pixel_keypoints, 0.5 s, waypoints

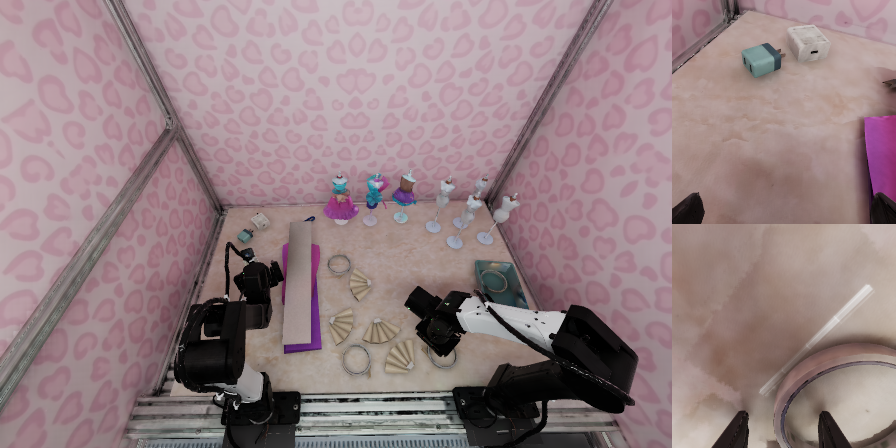R 281 349 822, 8 62 78, 65 56 -51, 38. L -257 149 933, -27 -34 90, 93 -34 15, 93. Camera 878, -2 -64 -77

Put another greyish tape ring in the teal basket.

R603657500592673488598681512 L424596500440557500407576500
